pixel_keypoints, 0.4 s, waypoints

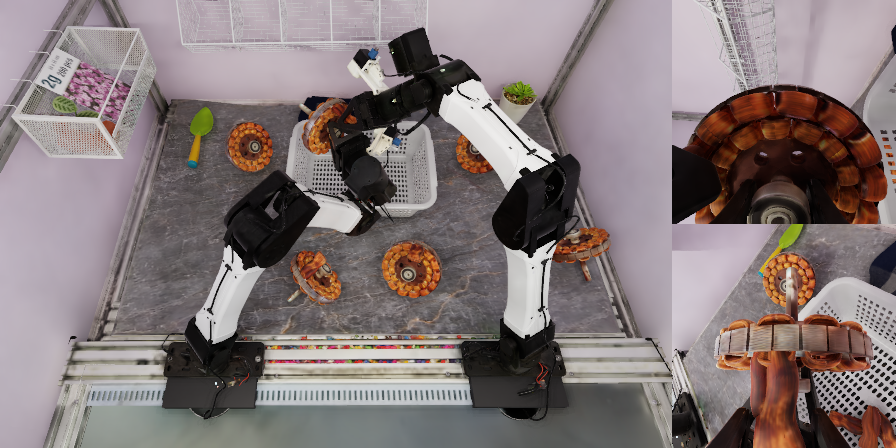R 29 -211 836, -73 14 67, 62 -26 74, 38. L -5 -198 880, -54 -74 39, 2 45 89, 31. Camera 872, -2 -51 -86

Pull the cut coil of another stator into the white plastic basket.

R562317500506348504521345498 L529422500498369485497360516
